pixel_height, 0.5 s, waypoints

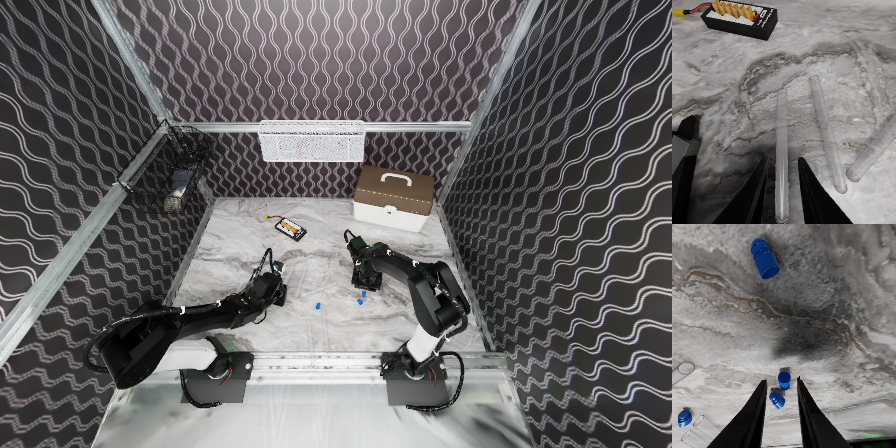R 110 855 389, 0 100 4, 98 1 -21, 31. L -201 855 395, 21 70 68, 96 0 -29, 31. Camera 891, 0 78 63, 100 0 0

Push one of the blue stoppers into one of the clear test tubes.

R365291016500495499499 L282289017500500500499
